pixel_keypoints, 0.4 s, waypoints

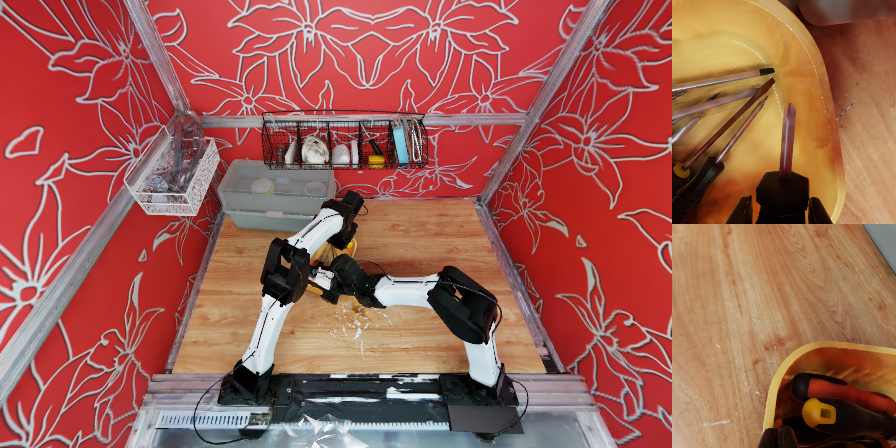R -70 196 890, -75 11 65, 28 -84 47, 0. L 24 62 995, 4 38 92, 54 -79 30, 30. Camera 890, -1 -64 -77

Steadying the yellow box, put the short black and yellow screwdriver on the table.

R508594507480598510482590511 L506501478509514477506522487
